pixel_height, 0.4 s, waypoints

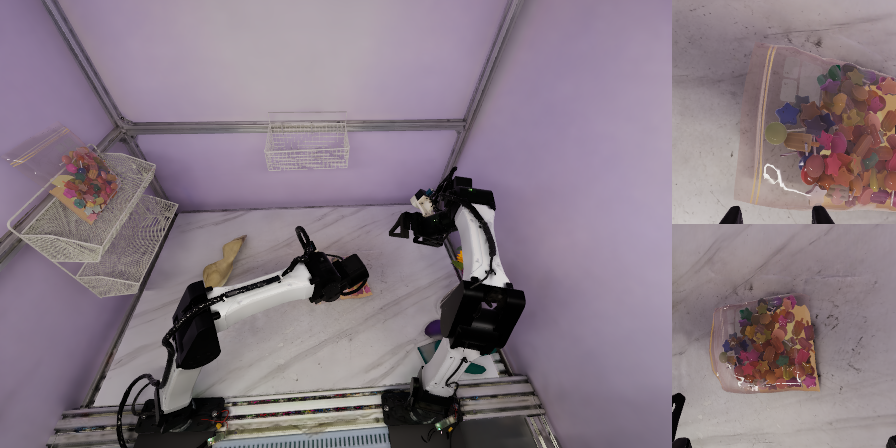R 211 592 499, -52 79 31, 85 50 16, 92. L -30 689 409, -15 80 58, 91 -13 40, 31. Camera 842, 2 74 68, 100 -2 0

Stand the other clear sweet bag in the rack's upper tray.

R405236250500500500500 L314281088498502506499
